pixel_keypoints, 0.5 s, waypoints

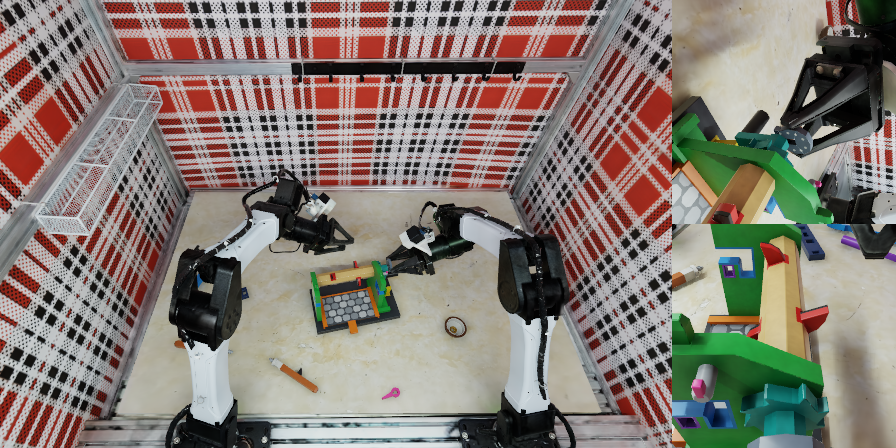R 148 101 900, -92 36 15, -20 -77 61, 29. L 21 48 876, 88 29 37, 46 -41 -79, 38. Camera 886, 0 -64 -77

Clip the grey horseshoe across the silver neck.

R601538511558567520556557501 L464508500515521496502536503
